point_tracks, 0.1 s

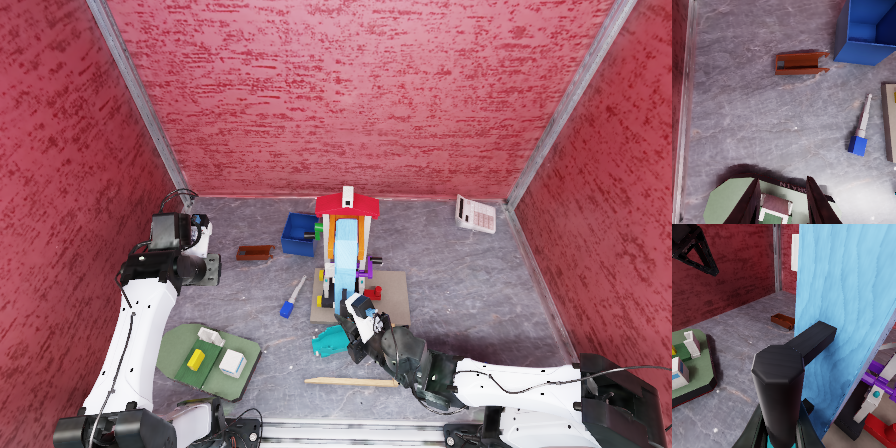R 17 200 746, -66 -40 64, 74 -52 43, 18. L -292 104 785, 0 13 99, 100 2 0, 34. Camera 898, 1 -65 -76
0: (384.8, 350.1, 0.669)
1: (337.3, 320.9, 0.738)
2: (349.9, 309.9, 0.754)
10: (186.3, 269.3, 0.667)
11: (220.8, 269.5, 0.785)
12: (197.3, 269.1, 0.786)

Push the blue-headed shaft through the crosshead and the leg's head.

0: (384.7, 349.7, 0.668)
1: (340.2, 317.9, 0.740)
2: (346.8, 312.1, 0.749)
10: (186.3, 269.1, 0.667)
11: (220.8, 269.5, 0.785)
12: (197.2, 269.1, 0.786)
